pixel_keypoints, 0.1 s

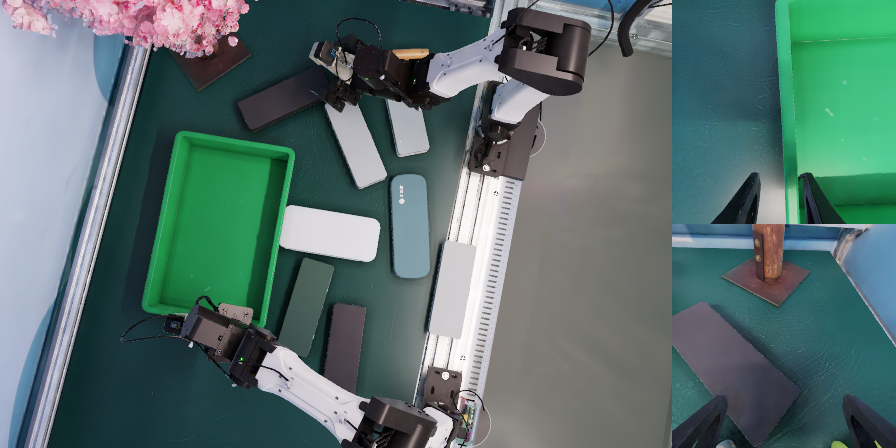R -23 -315 1155, -75 -32 57, 39 -92 0, 92. L -226 197 1093, -43 1 90, 20 -97 11, 34. Camera 1191, 0 -11 -99

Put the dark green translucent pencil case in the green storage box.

L400668495386629495378675495
